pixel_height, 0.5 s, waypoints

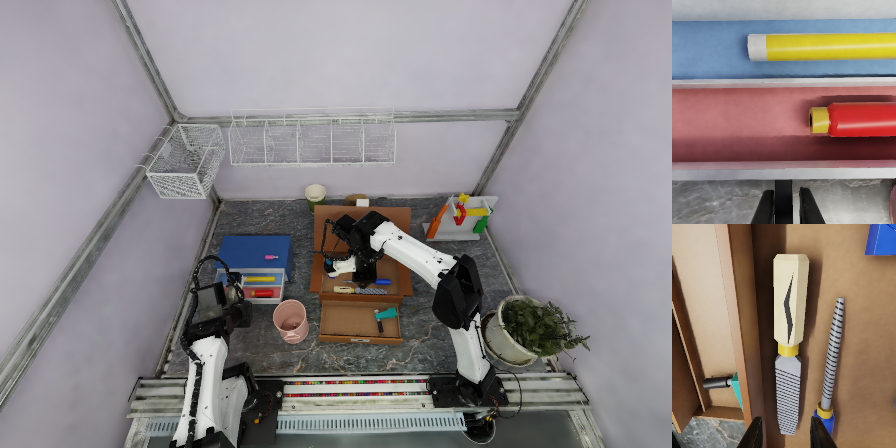R 74 763 394, -1 100 -10, 5 10 99, 28. L -289 801 327, 0 82 57, 100 0 0, 15. Camera 888, -1 77 63, 100 1 0

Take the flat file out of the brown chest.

R362285102498499500499 L242309096498500499511
